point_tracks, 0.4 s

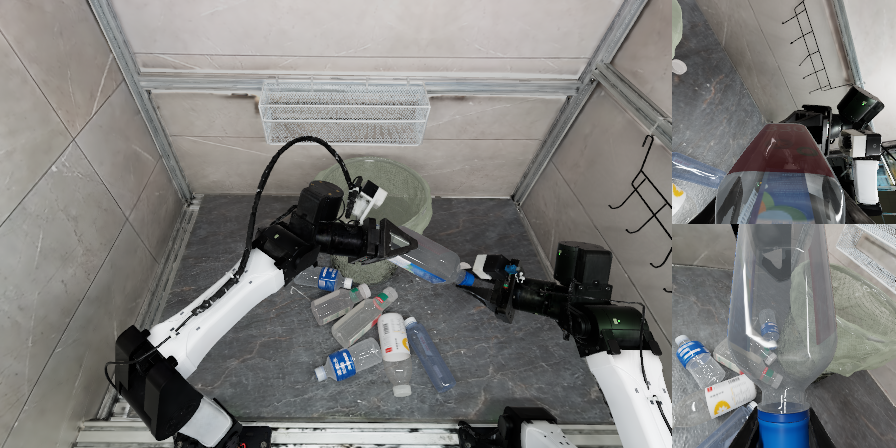R 250 109 658, -75 -13 65, 41 -86 31, 30. L 123 44 639, 96 14 25, 28 -24 -93, 55. Camera 874, 1 -65 -76
0: (536.8, 297.1, 0.581)
1: (462.3, 292.5, 0.651)
2: (469.8, 269.0, 0.666)
10: (340.8, 239.2, 0.608)
11: (412.1, 243.7, 0.604)
12: (393.4, 251.0, 0.674)

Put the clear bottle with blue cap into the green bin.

0: (530.6, 313.5, 0.577)
1: (463.4, 285.8, 0.658)
2: (468.3, 276.6, 0.659)
10: (343.2, 236.6, 0.596)
11: (407.4, 243.2, 0.624)
12: (397.2, 251.7, 0.651)
